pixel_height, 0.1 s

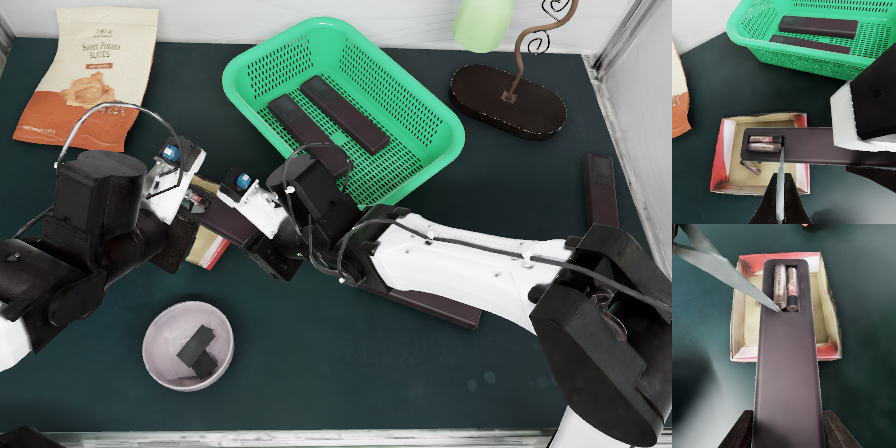R -78 645 319, -61 71 35, 50 -1 87, 47. L -165 564 316, 24 66 71, 87 17 -46, 4. Camera 728, 4 88 47, 100 -5 0

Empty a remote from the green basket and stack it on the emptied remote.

R260239079499500498453 L179205162484502479496
